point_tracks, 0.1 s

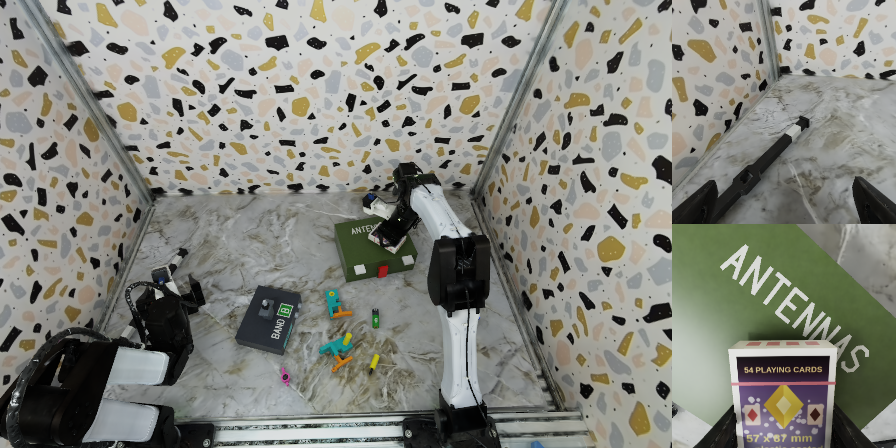R 153 36 980, -20 51 84, 62 -60 51, 60. L -420 156 865, -45 -53 72, 89 -26 36, 93. Camera 884, 0 -64 -77
0: (404.7, 214.3, 0.879)
1: (381.7, 245.5, 0.959)
2: (396.7, 228.2, 1.000)
10: (174.9, 320.2, 0.778)
11: (193.2, 278.5, 0.885)
12: (145.3, 293.0, 0.844)

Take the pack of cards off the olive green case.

0: (407.5, 203.3, 0.840)
1: (385.3, 236.8, 0.922)
2: (401.7, 221.2, 0.958)
